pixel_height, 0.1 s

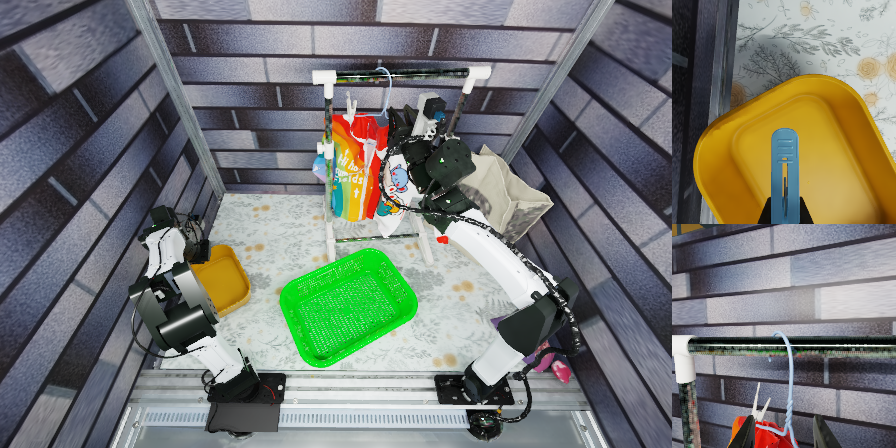R 148 311 572, -30 -38 87, 94 2 33, 35. L -408 742 449, -4 94 34, 99 0 10, 12. Camera 865, 1 78 62, 100 -2 0

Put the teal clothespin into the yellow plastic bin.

R400112553500500500499 L204261114497501499488
